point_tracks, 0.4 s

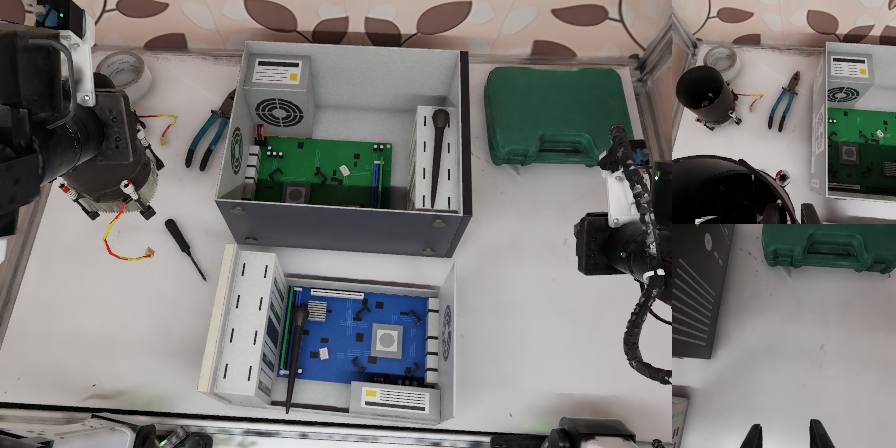R 324 8 676, -1 -19 98, 100 -4 0, 24. L -242 -120 582, 3 -37 93, 100 -1 -4, 10. Camera 857, -2 -41 -91
0: (647.0, 253.0, 0.558)
1: (574.7, 231.0, 0.676)
2: (609.4, 229.5, 0.676)
10: (56.5, 137.7, 0.471)
11: (127.2, 113.7, 0.582)
12: (99.9, 114.1, 0.583)

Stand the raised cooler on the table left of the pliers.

0: (646.8, 252.8, 0.558)
1: (574.4, 231.0, 0.676)
2: (609.4, 229.5, 0.676)
10: (13.7, 128.5, 0.539)
11: (56.4, 108.2, 0.650)
12: (39.7, 112.4, 0.647)
